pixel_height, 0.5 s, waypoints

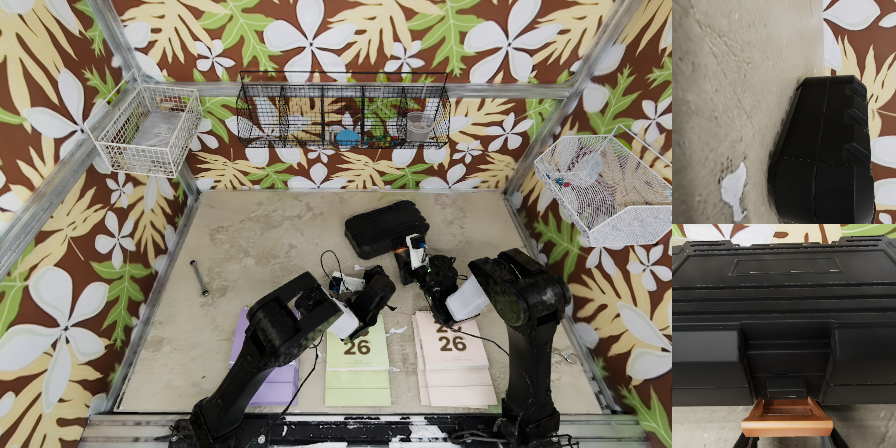R 201 768 498, -36 33 87, 93 2 37, 35. L 124 770 444, 28 37 89, 12 -93 35, 12. Camera 795, 0 78 63, 100 0 0

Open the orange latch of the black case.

R402255028500500500465 L378268025501501499501
